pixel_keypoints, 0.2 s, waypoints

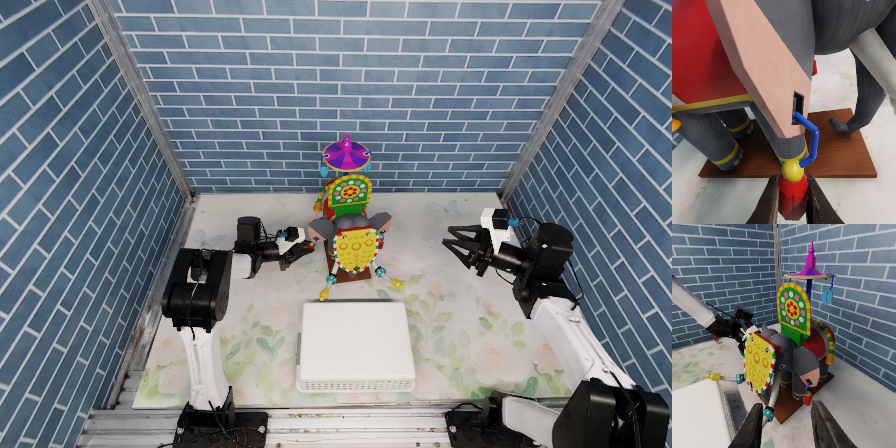R 257 29 737, -87 -36 35, 50 -66 56, 34. L -79 68 968, 91 -8 40, 26 88 -41, 19. Camera 882, 1 -64 -77

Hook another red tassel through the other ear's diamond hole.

R671551500611534497618506502 L434542500475543501473529498
